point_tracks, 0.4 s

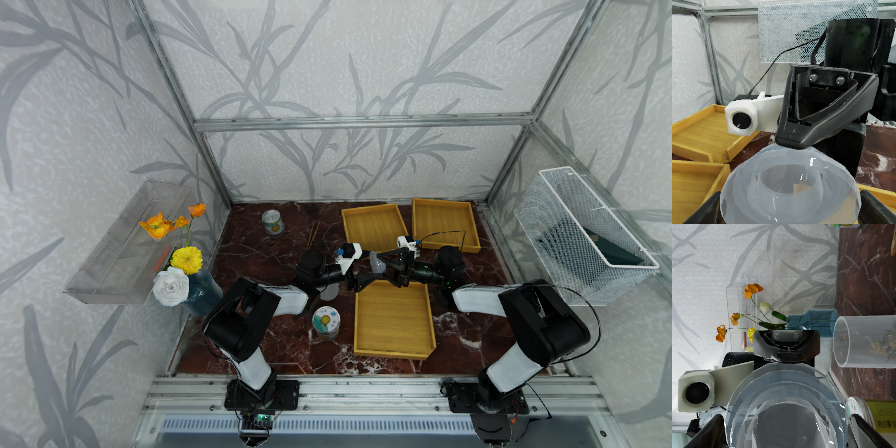R 129 117 802, -97 -16 18, 4 64 76, 73. L 105 118 802, 97 -20 13, 24 74 -64, 73. Camera 888, -3 -64 -76
0: (422.5, 271.8, 0.781)
1: (381.7, 255.1, 0.766)
2: (378.9, 272.2, 0.838)
10: (332.1, 273.6, 0.786)
11: (377.5, 278.2, 0.772)
12: (367.2, 251.7, 0.831)

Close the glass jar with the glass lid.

0: (422.4, 271.7, 0.781)
1: (381.9, 253.1, 0.759)
2: (378.5, 273.7, 0.846)
10: (332.1, 273.7, 0.786)
11: (377.2, 277.5, 0.774)
12: (367.5, 252.4, 0.830)
